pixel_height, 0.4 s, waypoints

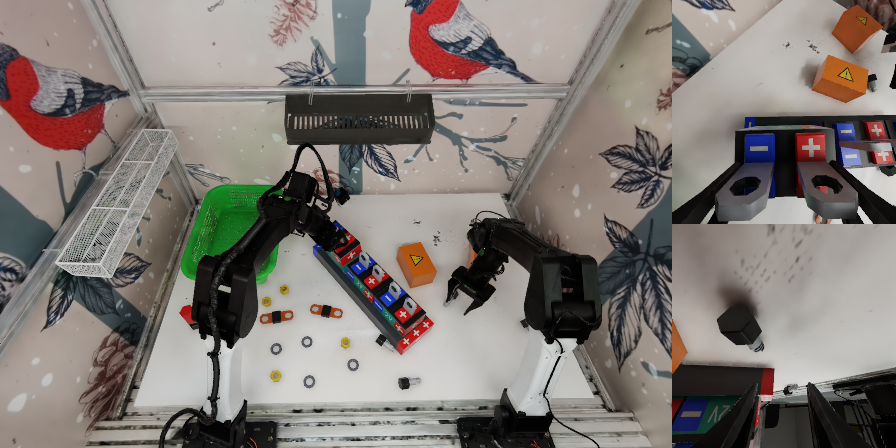R 326 829 409, -31 90 -31, 71 0 -70, 46. L -3 734 578, 56 77 30, 58 -10 -81, 84. Camera 887, 0 77 64, 100 0 0

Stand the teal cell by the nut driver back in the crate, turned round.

R458305058500500500499 L333236140501500503459
